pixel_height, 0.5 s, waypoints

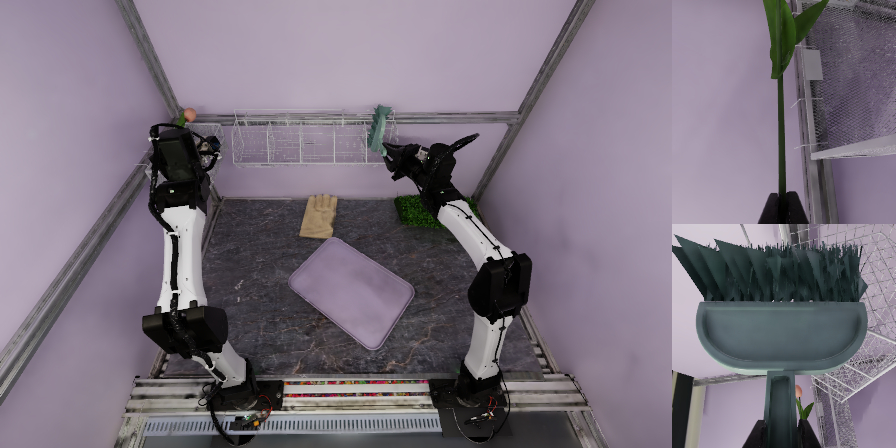R 147 487 692, -64 -5 77, -18 98 -9, 19. L -421 431 560, -70 23 68, 26 96 -6, 3. Camera 888, 0 77 64, 100 0 0

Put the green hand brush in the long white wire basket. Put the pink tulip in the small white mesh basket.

R384153372491500505481 L174168427477503504497
